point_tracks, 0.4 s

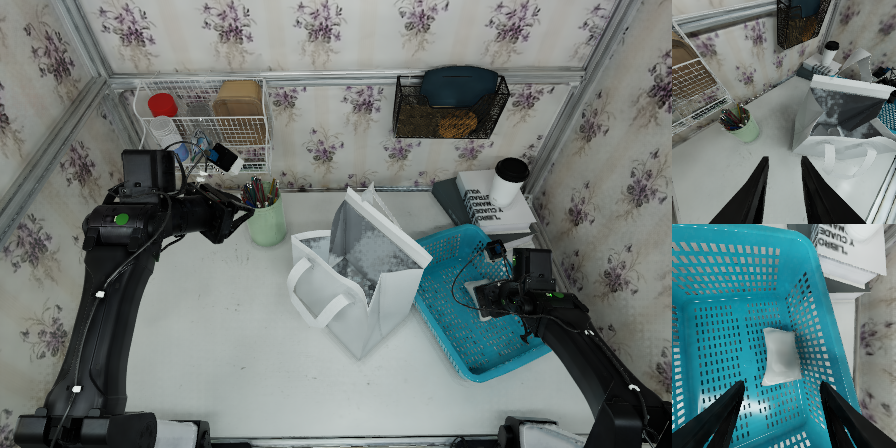R 361 151 878, 7 6 100, 96 -29 -5, 75. L -171 -29 709, 55 -13 83, 76 49 -43, 30. Camera 886, 0 -65 -76
0: (518.6, 298.7, 0.759)
1: (476.9, 297.5, 0.881)
2: (518.5, 285.7, 0.876)
10: (183.6, 214.9, 0.610)
11: (250.7, 214.4, 0.698)
12: (232.5, 201.4, 0.720)

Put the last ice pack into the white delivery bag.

0: (513.9, 301.2, 0.777)
1: (474.4, 297.8, 0.900)
2: (515.7, 286.8, 0.893)
10: (183.7, 214.9, 0.610)
11: (250.6, 214.3, 0.698)
12: (232.5, 201.4, 0.719)
